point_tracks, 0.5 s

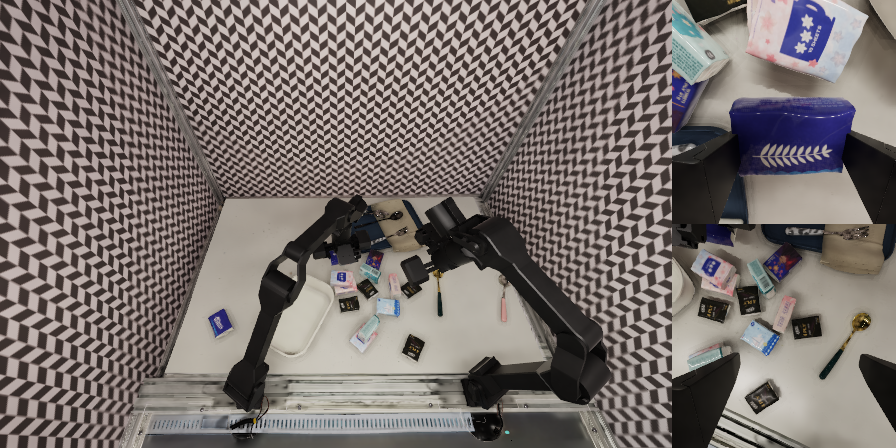R 233 107 703, -14 34 93, 91 -33 26, 86. L 14 103 929, -1 57 82, -97 19 -14, 62. Camera 878, -1 -63 -78
0: (452.3, 254.8, 0.591)
1: (409.7, 273.5, 0.689)
2: (443.9, 258.3, 0.717)
10: (341.1, 235.7, 0.830)
11: (328.1, 257.1, 0.923)
12: (351.8, 252.1, 0.935)

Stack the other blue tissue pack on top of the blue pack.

0: (452.2, 254.9, 0.591)
1: (409.7, 273.7, 0.689)
2: (443.9, 258.4, 0.717)
10: (319.4, 232.2, 0.834)
11: (309.0, 256.6, 0.920)
12: (330.9, 247.2, 0.944)
